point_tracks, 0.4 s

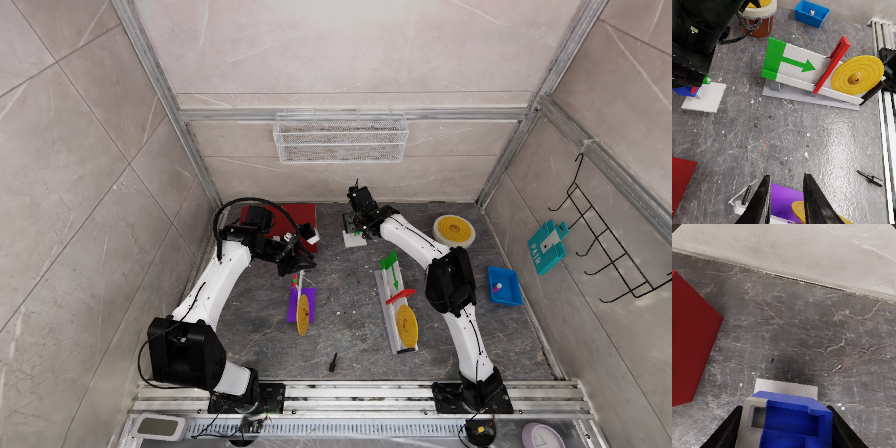R 69 -12 997, -17 -1 99, 96 -21 16, 59. L -72 104 775, 78 29 56, 23 69 -68, 24. Camera 901, 0 -64 -77
0: (364.0, 220.8, 0.879)
1: (344.5, 223.1, 0.991)
2: (365.4, 218.5, 1.004)
10: (271.4, 250.9, 0.707)
11: (311.6, 267.3, 0.759)
12: (308.9, 255.0, 0.790)

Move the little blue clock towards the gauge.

0: (364.7, 224.7, 0.860)
1: (346.4, 228.3, 0.968)
2: (355.8, 224.3, 0.980)
10: (271.4, 250.9, 0.707)
11: (311.6, 267.4, 0.759)
12: (308.9, 254.9, 0.790)
